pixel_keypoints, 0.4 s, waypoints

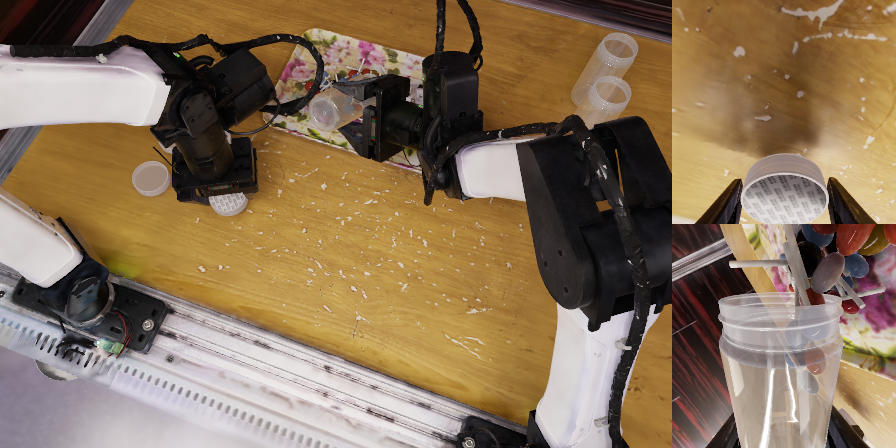R 10 -166 785, -77 -34 55, 1 85 53, 55. L -153 -41 790, 5 42 90, 99 -13 1, 56. Camera 735, 0 -42 -91

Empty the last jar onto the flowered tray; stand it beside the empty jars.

R579351491507302509504340475 L375397524406462520381466520
